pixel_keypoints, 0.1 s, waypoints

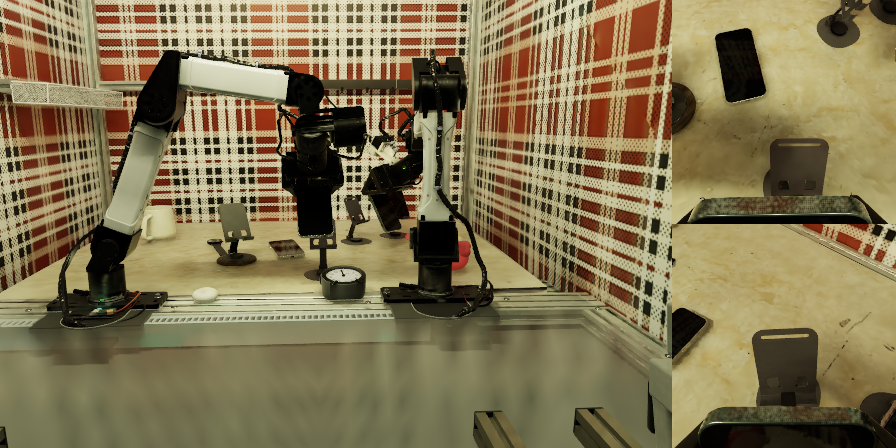R 103 -90 1319, -64 40 65, 67 -14 73, 71. L -48 -72 1048, -2 54 84, 100 -6 6, 71. Camera 338, -1 -98 -21

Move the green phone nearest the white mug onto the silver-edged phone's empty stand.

R568411506525442510542438501 L473402506492458503456459504
